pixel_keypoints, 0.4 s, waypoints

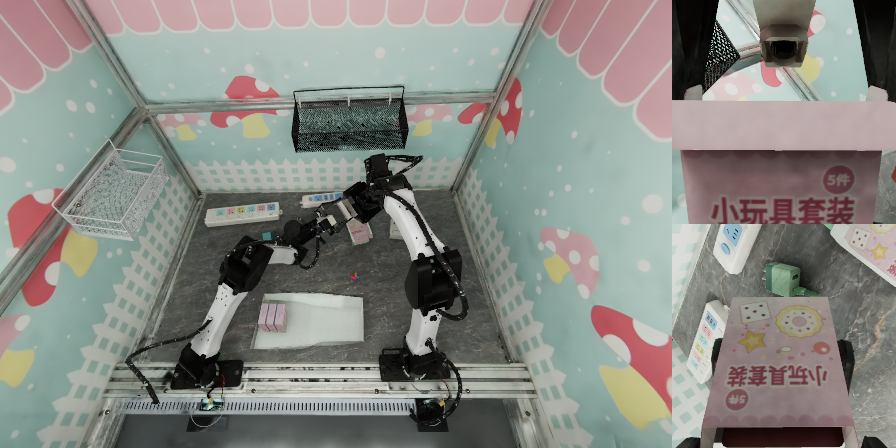R 50 -55 901, -44 16 88, 55 83 13, 69. L 27 -51 964, 84 -53 -8, 54 83 13, 65. Camera 922, -2 -60 -80

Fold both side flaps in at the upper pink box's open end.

R536460491509459493522490491 L479505500513491499502464501
